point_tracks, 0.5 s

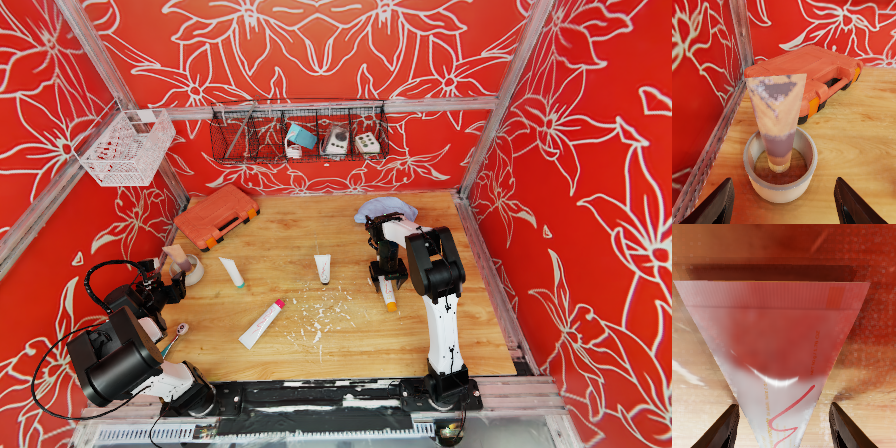R 166 203 958, 7 85 53, 99 -11 6, 65. L -498 156 897, -6 -51 86, 100 -9 2, 70. Camera 888, -3 -64 -77
0: (388.6, 257.8, 0.894)
1: (374.5, 288.8, 0.955)
2: (400.6, 285.5, 0.960)
10: (152.0, 305.3, 0.794)
11: (185.8, 274.4, 0.898)
12: (155.8, 277.0, 0.896)

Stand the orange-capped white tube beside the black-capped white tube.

0: (388.0, 258.4, 0.896)
1: (375.8, 289.2, 0.956)
2: (397.7, 286.6, 0.961)
10: (148.5, 301.9, 0.785)
11: (182.1, 269.2, 0.885)
12: (150.8, 270.7, 0.880)
